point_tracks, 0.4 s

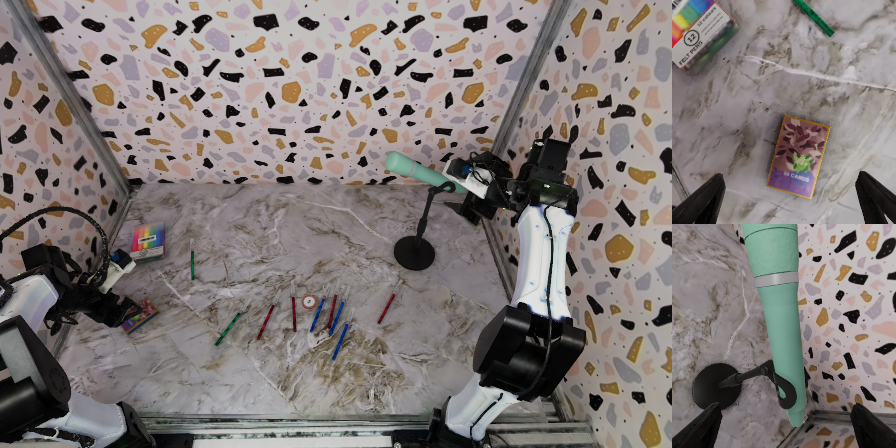R 263 -84 792, -49 -24 84, 42 -91 -1, 90. L -504 180 873, 17 23 96, 87 41 -26, 93. Camera 877, 1 -64 -76
0: (508.8, 194.1, 0.691)
1: (448.3, 208.0, 0.793)
2: (470.5, 161.0, 0.791)
10: (78.9, 298.6, 0.758)
11: (139.2, 312.2, 0.858)
12: (104.2, 289.7, 0.887)

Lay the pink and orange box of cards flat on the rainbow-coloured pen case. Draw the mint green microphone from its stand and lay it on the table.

0: (512.4, 184.3, 0.685)
1: (451.7, 205.5, 0.780)
2: (465.5, 159.4, 0.787)
10: (74.8, 297.4, 0.760)
11: (132.3, 318.9, 0.850)
12: (104.3, 294.9, 0.888)
